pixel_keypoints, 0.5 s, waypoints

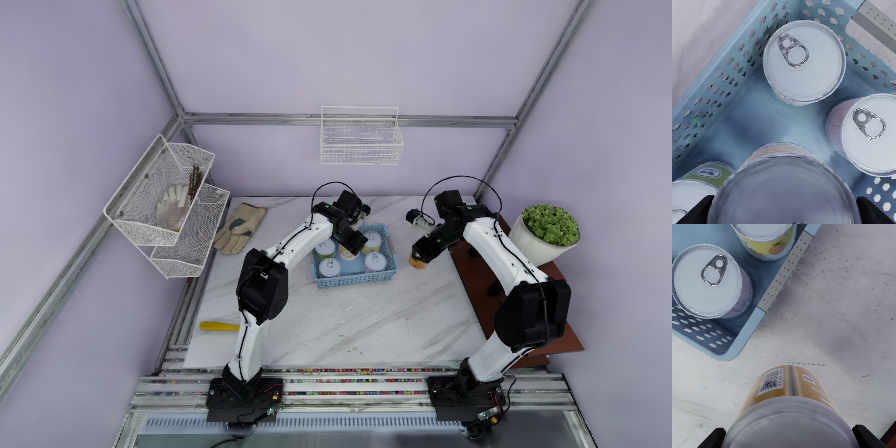R 272 82 867, -24 41 88, 74 -51 43, 66. L 52 57 928, 30 33 90, 72 54 -44, 74. Camera 892, 1 -63 -77

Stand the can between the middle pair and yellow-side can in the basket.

R608518500578548503593529497 L505500496526524500508505493
